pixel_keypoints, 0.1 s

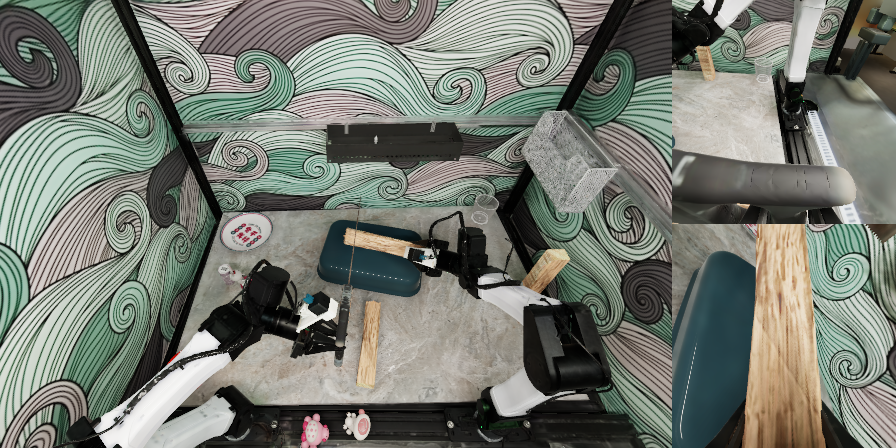R 224 79 905, -66 -18 73, 22 -97 -4, 45. L 8 239 636, 94 34 10, -15 63 -76, 27. Camera 897, -3 -67 -74

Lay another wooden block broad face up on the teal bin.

R621559491584533491586524486 L449646499503679516504665483
